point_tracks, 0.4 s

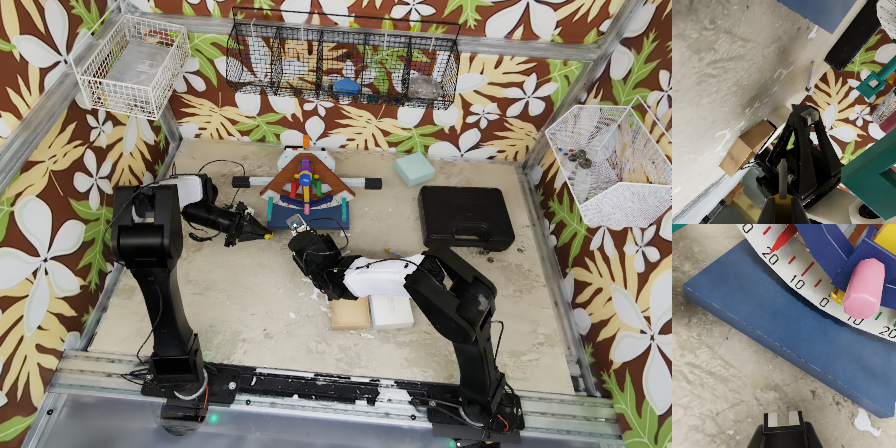R -62 44 953, -21 -36 91, 85 -53 -1, 20. L -174 25 932, 91 31 29, 39 -86 -31, 11. Camera 876, 3 -57 -82
0: (320.0, 262.9, 0.845)
1: (305.2, 245.5, 0.954)
2: (318.4, 237.2, 0.953)
10: (218.1, 219.0, 0.898)
11: (268.1, 228.8, 0.927)
12: (264.0, 239.4, 0.937)

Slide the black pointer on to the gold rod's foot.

0: (311.6, 267.1, 0.855)
1: (300.6, 232.2, 0.941)
2: (314.8, 229.2, 0.941)
10: (218.1, 219.0, 0.898)
11: (267.4, 230.6, 0.929)
12: (264.7, 237.5, 0.935)
